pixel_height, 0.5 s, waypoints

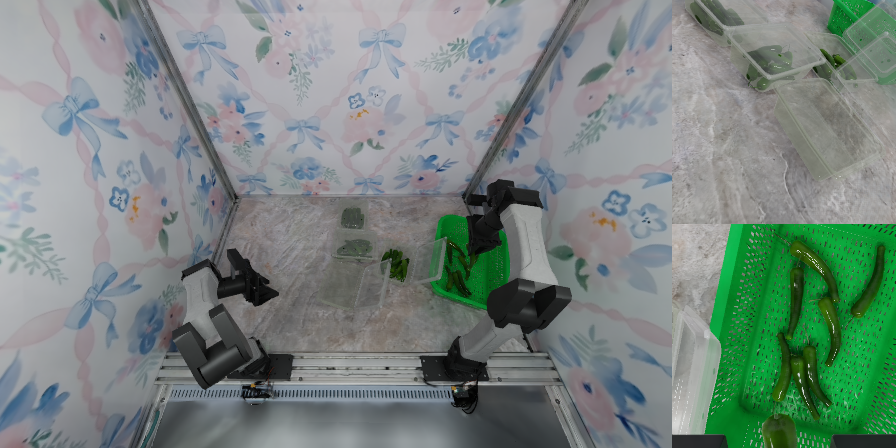R 433 673 412, 2 98 19, 99 1 -13, 14. L -219 758 331, 80 41 44, 59 -39 -71, 74. Camera 886, 0 78 62, 100 1 0

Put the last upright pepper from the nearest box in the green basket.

R481265110472507505498 L271289128500500500501
